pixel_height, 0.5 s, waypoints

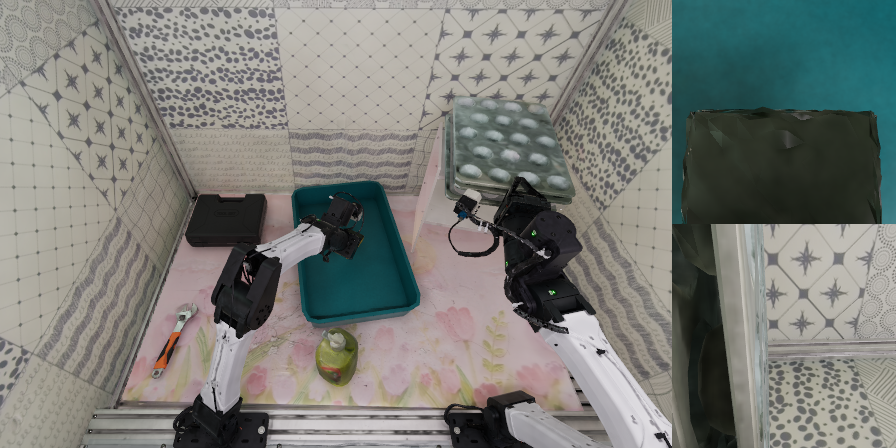R 360 462 476, 24 -6 97, 0 -100 -6, 28. L 35 809 591, 29 83 48, 85 0 -52, 51. Camera 884, 0 77 64, 100 0 0

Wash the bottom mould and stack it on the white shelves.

R516189417496499499508 L347244074500500500496
